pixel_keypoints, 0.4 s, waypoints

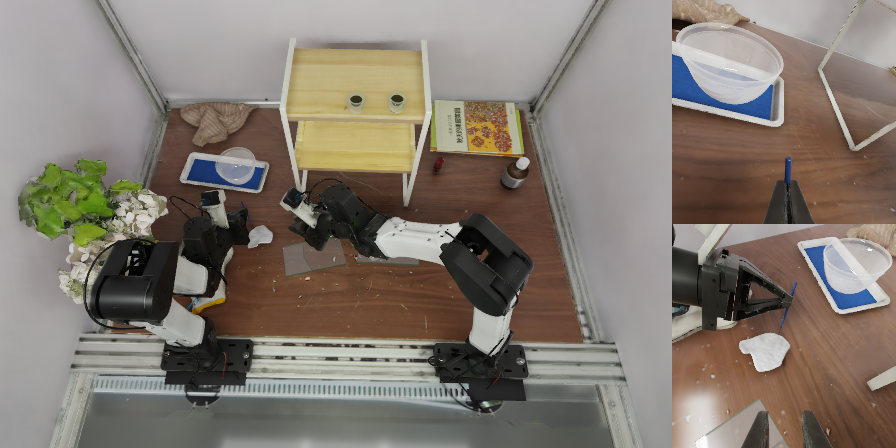R -94 0 951, -76 -3 64, 39 -82 42, 23. L -237 -28 1021, 30 -61 73, 92 -1 -39, 2. Camera 949, -2 -46 -89

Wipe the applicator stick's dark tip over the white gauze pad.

R499503500458509502463491498 L382524501406477501402478498
